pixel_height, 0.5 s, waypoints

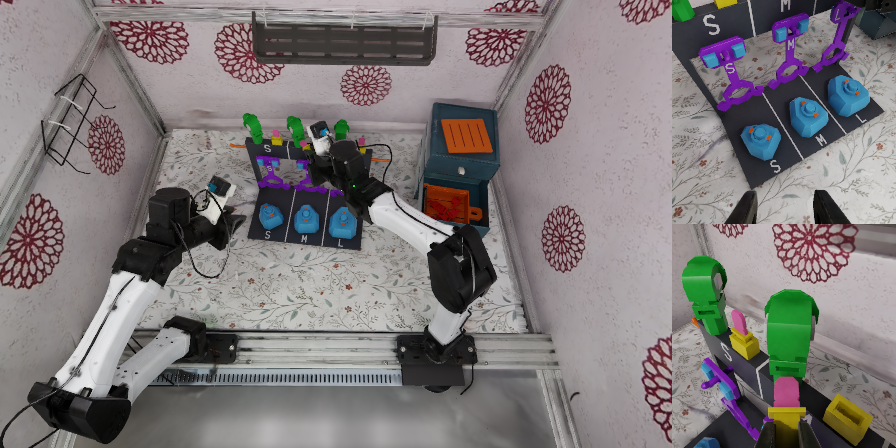R -52 703 588, -56 30 77, 81 1 58, 14. L -222 714 408, 47 58 67, 82 1 -58, 36. Camera 972, 1 88 48, 100 -2 0

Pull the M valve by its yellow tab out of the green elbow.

R314157263497500497486 L235215259500500500499
